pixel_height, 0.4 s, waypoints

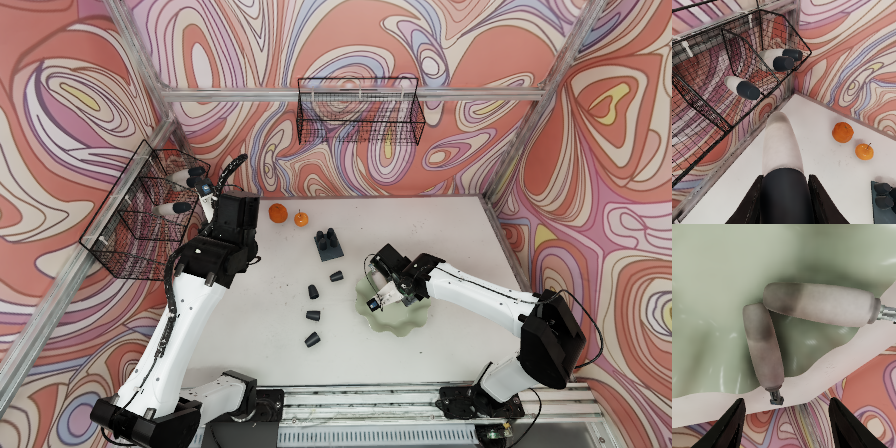R 192 775 407, 16 87 46, -54 -32 78, 60. L -270 519 434, -52 44 73, 81 -1 59, 32. Camera 896, 0 78 63, 100 1 0

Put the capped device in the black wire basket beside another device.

R407284108497499489501 L178208388519436490468
